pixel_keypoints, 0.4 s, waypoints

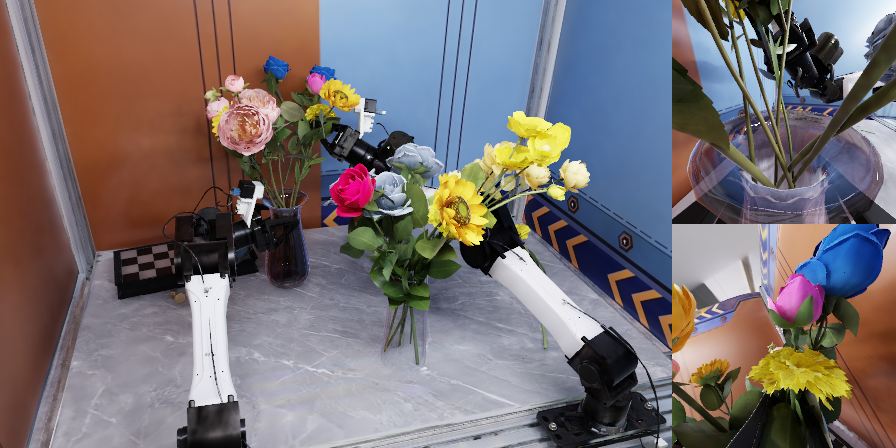R -42 -211 1185, -85 -53 -6, -5 -2 100, 24. L -108 -14 1202, 88 -34 33, 46 42 -79, 69. Camera 721, 0 -88 -48

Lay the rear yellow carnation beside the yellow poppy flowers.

R527401503481356507481360502 L400521502458505507446484498
